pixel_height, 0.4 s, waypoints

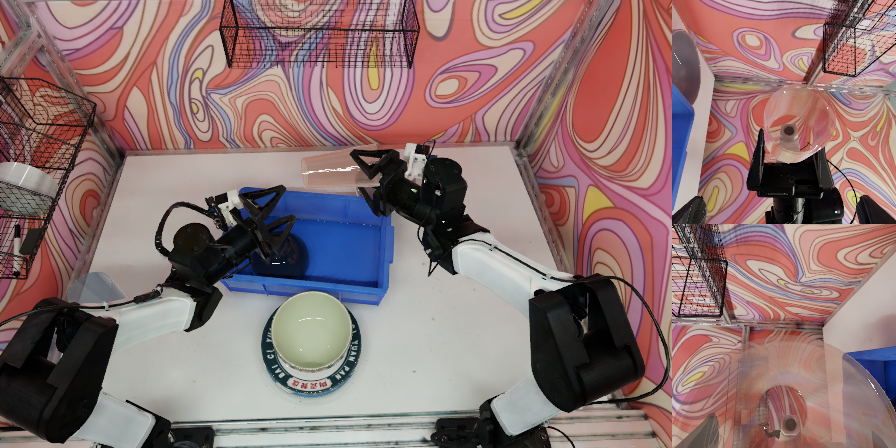R 42 583 518, -74 10 67, 13 99 -1, 77. L -98 610 452, 71 -7 70, -12 -99 3, 86. Camera 848, 0 83 56, 100 0 0

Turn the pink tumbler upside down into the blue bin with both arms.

R359169269501500500459 L285202251506501498501
